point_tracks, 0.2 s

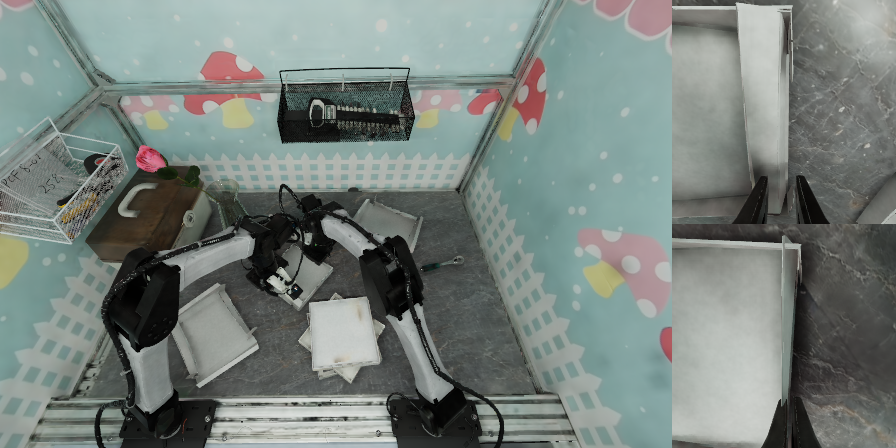R -60 106 895, -16 53 84, 55 -65 52, 3. L -185 177 821, 0 62 78, -60 62 -50, 17. Camera 796, 0 -62 -78
0: (321.8, 239.0, 0.795)
1: (315.2, 259.7, 0.889)
2: (319.4, 254.6, 0.901)
10: (264.7, 263.2, 0.727)
11: (268.1, 289.0, 0.811)
12: (277.2, 279.7, 0.830)

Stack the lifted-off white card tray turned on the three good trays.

0: (321.8, 239.2, 0.795)
1: (315.5, 259.5, 0.890)
2: (319.2, 255.0, 0.900)
10: (266.3, 262.6, 0.730)
11: (269.4, 288.5, 0.814)
12: (278.4, 279.4, 0.833)
